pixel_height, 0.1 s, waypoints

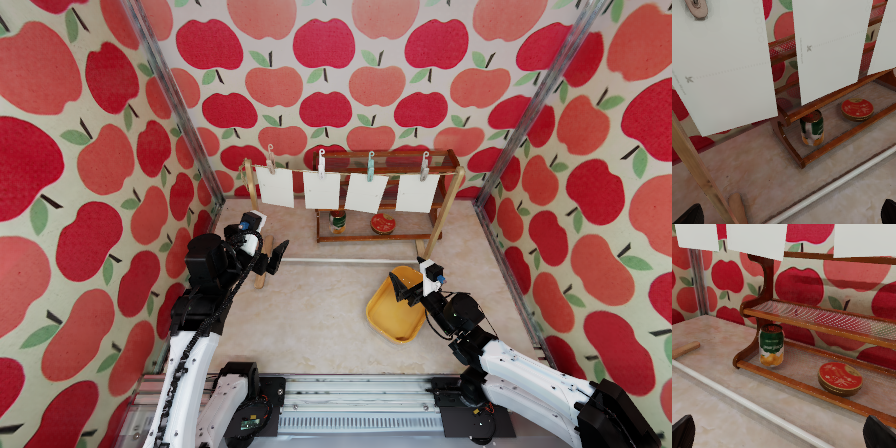R 202 669 391, -50 -2 87, 87 -3 50, 95. L -167 539 407, 40 25 88, 88 15 -44, 95. Camera 882, 0 77 64, 100 -1 0

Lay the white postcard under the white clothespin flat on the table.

R397260254515495508500 L273231370506515509500
